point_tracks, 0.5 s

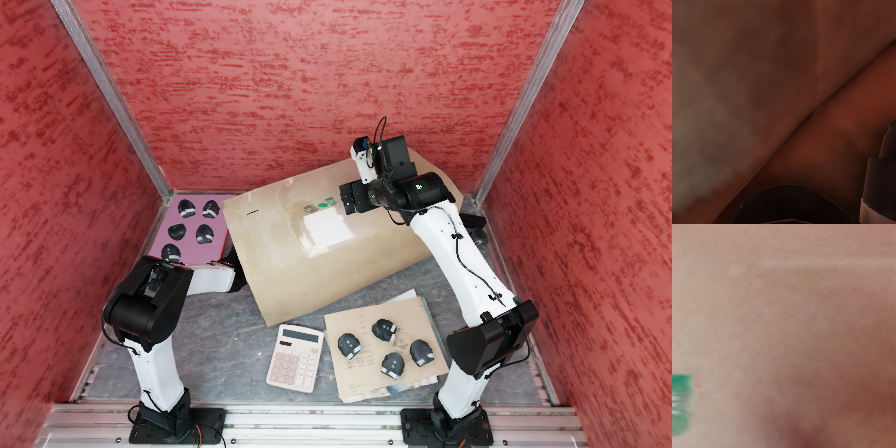R 57 -76 766, -33 -11 94, 91 -32 28, 81. L -208 96 1017, 19 -12 97, 95 27 -15, 55. Camera 878, 1 -64 -77
0: (384.2, 192.5, 0.653)
1: (340.9, 197.8, 0.752)
2: (379.1, 185.4, 0.780)
10: (251.9, 264.3, 0.900)
11: (280.2, 258.4, 1.011)
12: (257.9, 251.5, 1.023)

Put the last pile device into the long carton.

0: (384.2, 192.4, 0.653)
1: (340.7, 197.9, 0.752)
2: (379.3, 185.4, 0.780)
10: (256.2, 263.7, 0.902)
11: (287.5, 258.8, 1.008)
12: (262.2, 250.5, 1.026)
